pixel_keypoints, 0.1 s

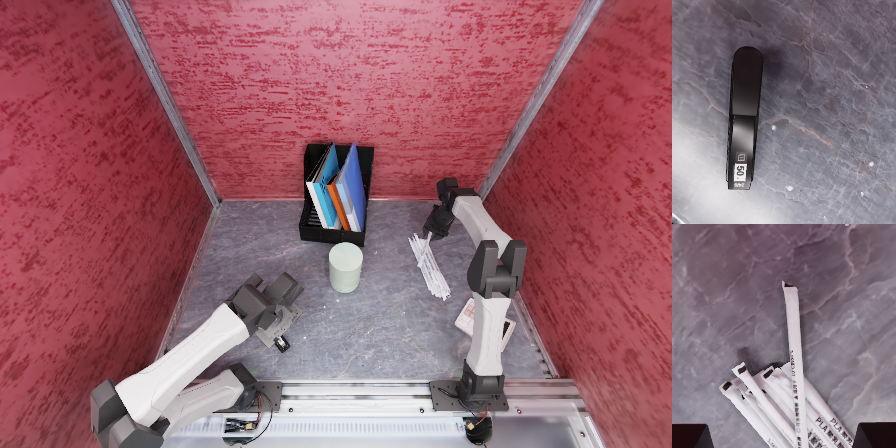R 337 51 986, 2 38 93, 85 48 -21, 25. L -133 281 730, -9 34 94, 67 -67 31, 64. Camera 880, 1 -63 -77

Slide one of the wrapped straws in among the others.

R603496522593503524604512520 L447656500463635502439675498
